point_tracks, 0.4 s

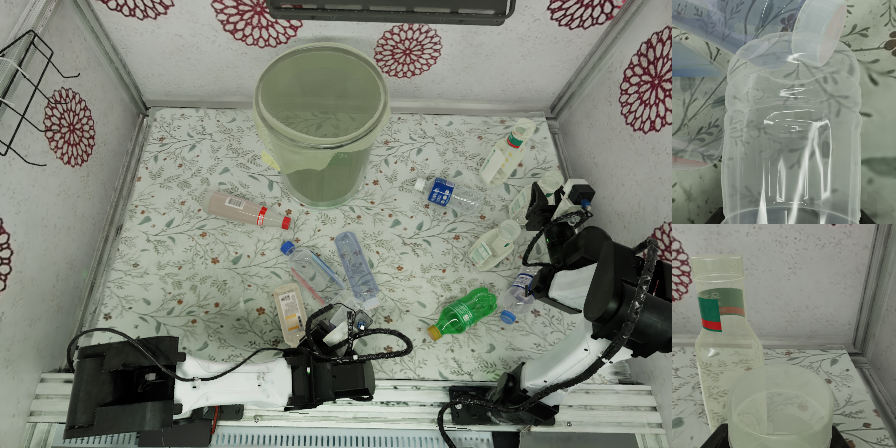R 460 -77 857, 1 -89 45, 100 1 0, 44. L 0 231 813, 22 -19 96, 73 69 -3, 59. Camera 860, 2 -44 -90
0: (560.8, 238.6, 0.803)
1: (532.4, 188.4, 0.857)
2: (561.8, 188.6, 0.857)
10: (320.9, 367.2, 0.698)
11: (349.7, 349.0, 0.812)
12: (322.1, 322.6, 0.814)

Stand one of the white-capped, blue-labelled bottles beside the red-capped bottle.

0: (560.8, 238.6, 0.803)
1: (537.1, 188.3, 0.856)
2: (557.2, 188.5, 0.856)
10: (321.6, 367.0, 0.697)
11: (348.3, 347.0, 0.811)
12: (325.3, 324.9, 0.813)
